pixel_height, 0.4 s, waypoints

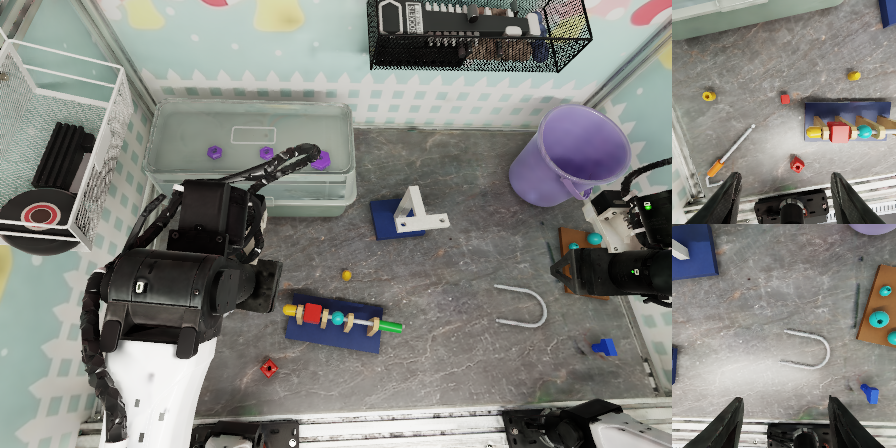R 430 501 149, -2 96 29, 100 0 4, 60. L -98 500 127, 5 96 29, 99 0 -17, 61. Camera 750, 6 91 40, 100 -7 0

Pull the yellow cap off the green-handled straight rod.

R507288201499450526479 L254295175480463465479
